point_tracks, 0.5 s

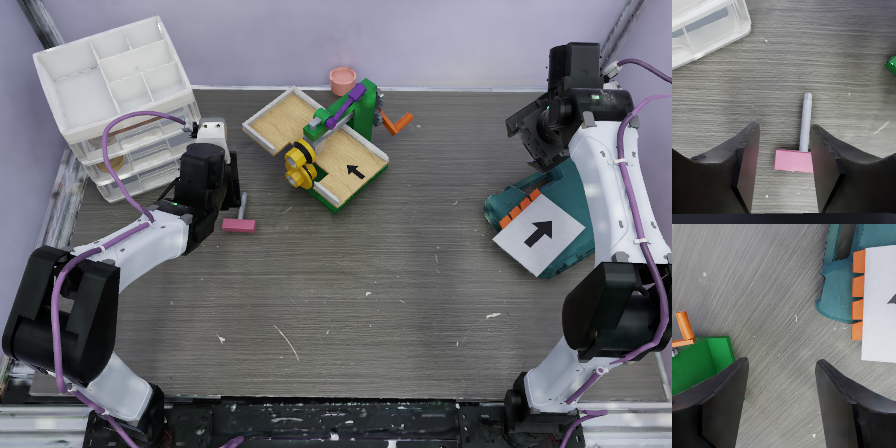R 317 -132 928, 18 -6 98, 56 83 -5, 50. L -215 -73 1042, -4 -44 89, 100 -3 3, 38. Camera 980, 0 -49 -87
0: (539.0, 138.0, 0.810)
1: (514.5, 127.4, 0.930)
2: (538.7, 161.7, 0.926)
10: (210.0, 212.0, 0.934)
11: (236.2, 184.3, 1.042)
12: (205.2, 185.1, 1.041)

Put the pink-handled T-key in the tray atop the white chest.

0: (539.1, 138.0, 0.810)
1: (514.5, 127.5, 0.929)
2: (538.7, 161.7, 0.926)
10: (220.3, 228.8, 0.963)
11: (250.1, 207.0, 1.075)
12: (220.3, 205.4, 1.076)
